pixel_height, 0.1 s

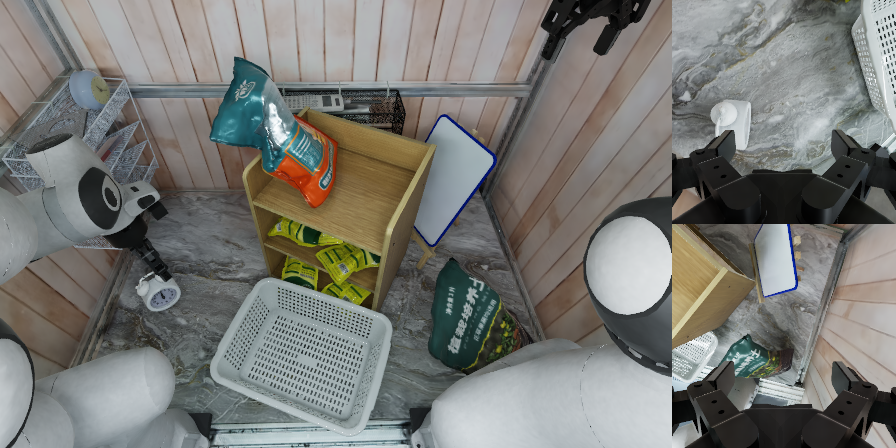R 358 255 535, 0 100 0, 96 0 28, 85. L -392 680 429, 16 98 -7, 72 -17 -68, 85. Camera 890, 0 78 63, 100 0 0

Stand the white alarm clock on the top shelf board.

R576053636 L151267199502503505501
